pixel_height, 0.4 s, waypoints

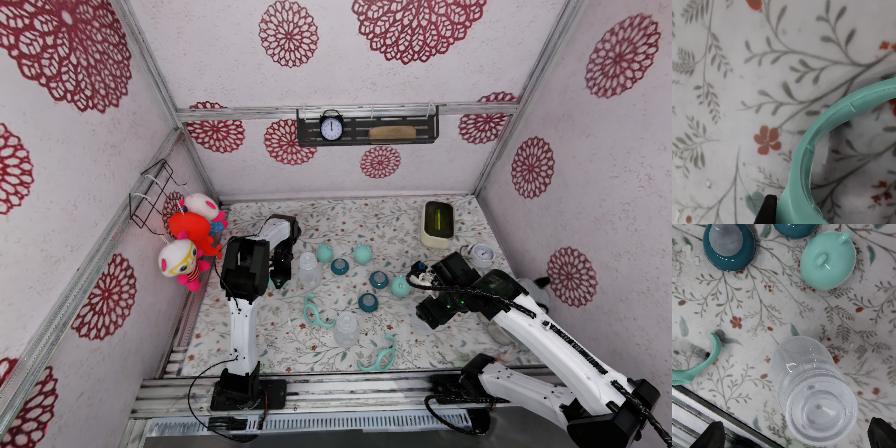R 242 720 314, -18 94 28, 80 -3 60, 80. L -216 872 460, -21 91 -36, -18 32 93, 9. Camera 895, -1 76 64, 100 2 0

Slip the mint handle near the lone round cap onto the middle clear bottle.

R391315188524466524501 L278283038502500499491
